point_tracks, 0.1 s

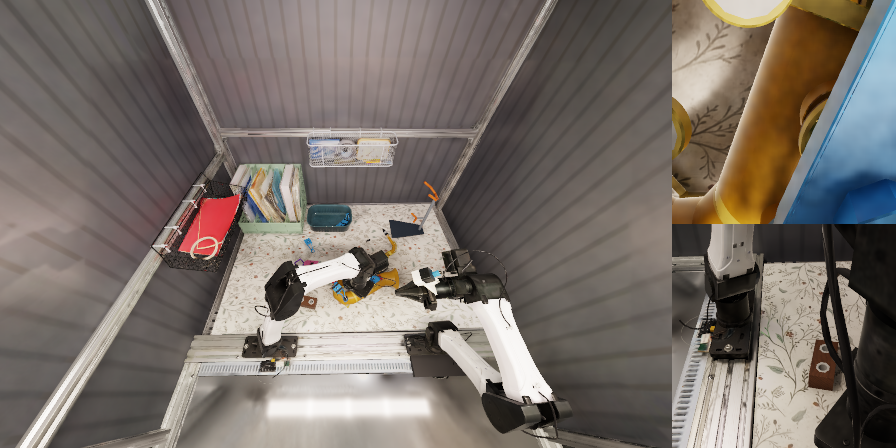R 192 206 602, -96 19 22, 0 -76 65, 0. L 84 269 802, 1 63 78, 78 48 -40, 25. Camera 897, -1 -63 -77
0: (442.8, 287.9, 0.575)
1: (400.5, 295.7, 0.595)
2: (399.2, 289.2, 0.608)
10: (359.3, 278.7, 0.708)
11: (361.7, 294.6, 0.793)
12: (352.4, 287.7, 0.811)

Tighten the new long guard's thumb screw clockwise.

0: (442.8, 287.9, 0.575)
1: (400.5, 295.7, 0.596)
2: (399.1, 289.2, 0.608)
10: (359.6, 277.9, 0.705)
11: (362.3, 293.9, 0.790)
12: (352.8, 286.9, 0.808)
